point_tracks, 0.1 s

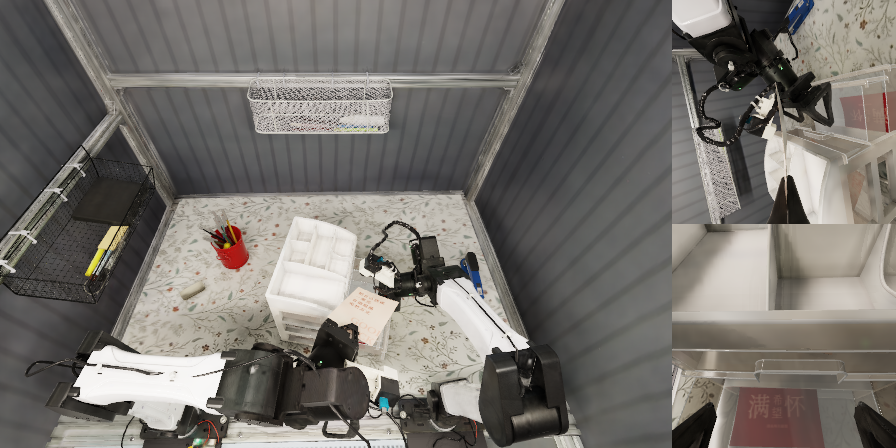R 69 167 790, -85 22 47, 18 -73 66, 96. L 30 193 570, 47 -27 84, -27 86 43, 0. Camera 886, -1 -63 -77
0: (409.1, 284.2, 0.733)
1: (360.4, 311.5, 0.752)
2: (365.9, 271.3, 0.828)
10: (318.3, 374.5, 0.470)
11: (351.1, 333.9, 0.575)
12: (354.3, 325.9, 0.566)

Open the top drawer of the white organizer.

0: (402.1, 278.3, 0.736)
1: (354.4, 304.6, 0.765)
2: (362.8, 265.3, 0.838)
10: (318.2, 374.4, 0.470)
11: (351.1, 333.8, 0.574)
12: (354.3, 325.9, 0.566)
